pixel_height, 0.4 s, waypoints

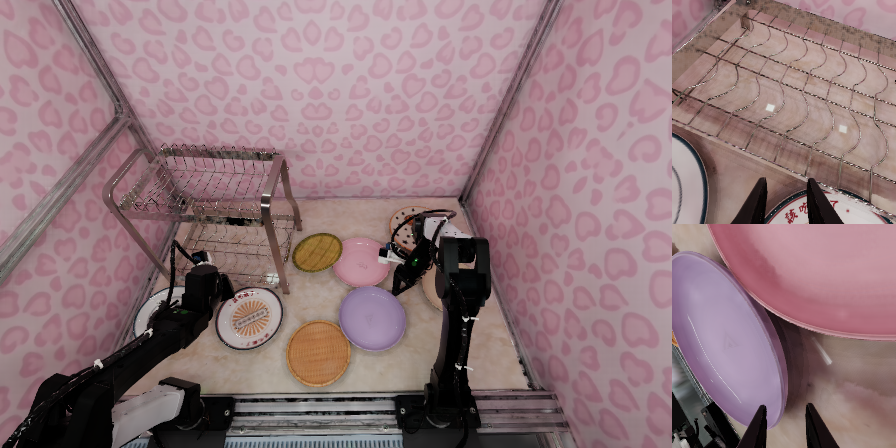R 183 844 437, -45 80 -40, 56 60 57, 25. L -347 780 441, -14 60 79, 96 -13 27, 30. Camera 890, -1 77 64, 100 1 0

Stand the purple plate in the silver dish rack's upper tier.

R391298022501500499501 L220280111500500500499
